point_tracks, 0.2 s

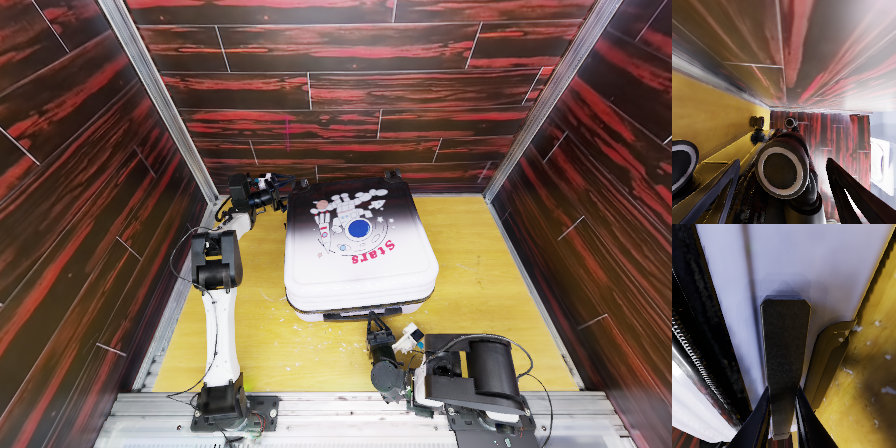R 100 259 726, -17 -69 70, 4 71 70, 24. L -151 -125 923, 87 -35 35, 3 -67 -74, 91. Camera 797, -1 -63 -78
0: (385.7, 364.3, 0.641)
1: (372.8, 314.3, 0.710)
2: (371.9, 321.5, 0.741)
10: (259.8, 199.2, 0.881)
11: (291.5, 175.7, 0.882)
12: (294.4, 200.1, 0.964)

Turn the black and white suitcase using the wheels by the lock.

0: (385.7, 364.4, 0.641)
1: (372.7, 316.4, 0.718)
2: (372.3, 319.7, 0.733)
10: (265.7, 196.5, 0.885)
11: (297.5, 173.3, 0.887)
12: (299.5, 198.2, 0.969)
